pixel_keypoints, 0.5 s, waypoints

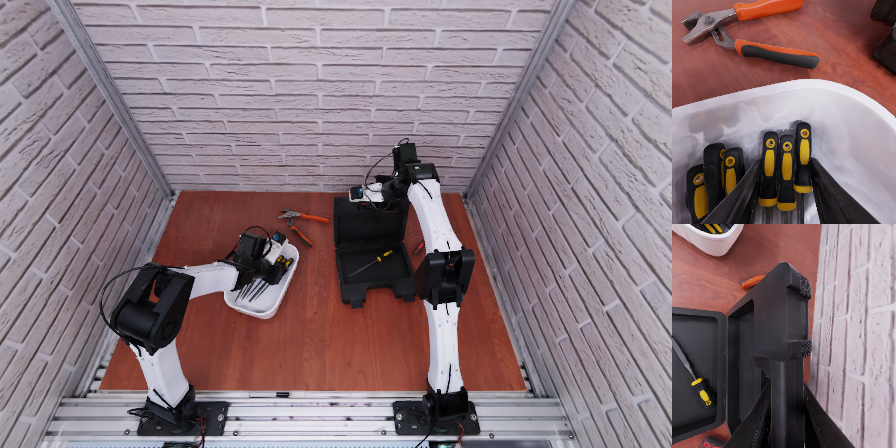R 100 -70 959, -51 19 84, -10 -98 16, 24. L -184 137 1014, 33 6 94, 84 43 -32, 46. Camera 901, 2 -62 -79

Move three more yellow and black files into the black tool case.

R559449500534474501532457499 L416549437446555446432542444
